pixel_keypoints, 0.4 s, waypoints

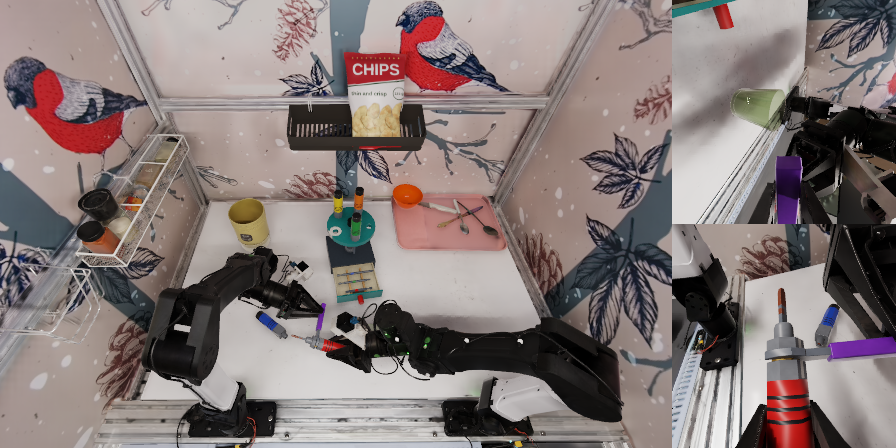R -8 297 744, -91 23 36, 13 -64 75, 26. L -48 220 783, 91 40 12, 36 -58 -74, 15. Camera 885, 0 -65 -76

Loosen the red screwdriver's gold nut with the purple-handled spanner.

R544688487495692515497679485 L436607508481630516478636500
